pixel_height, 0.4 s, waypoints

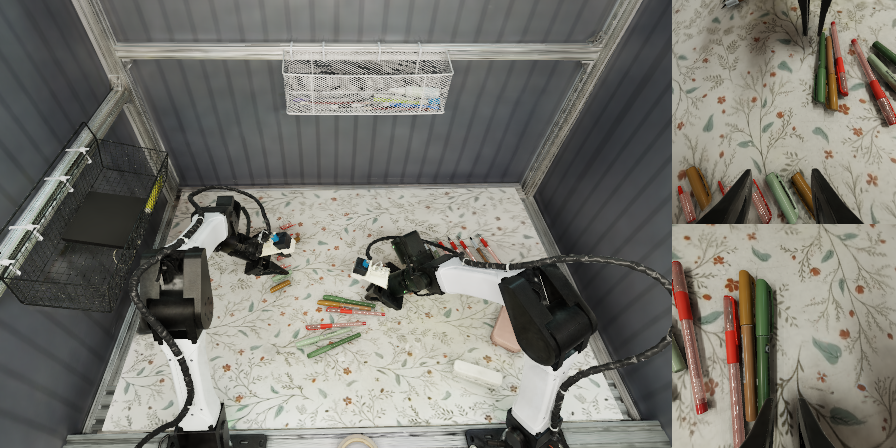R 82 843 476, -61 77 18, 24 -3 97, 19. L -135 784 531, 74 67 6, -7 17 -98, 46. Camera 877, -1 77 64, 100 1 0

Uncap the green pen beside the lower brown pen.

R367296033500494503501 L284263093500500500501
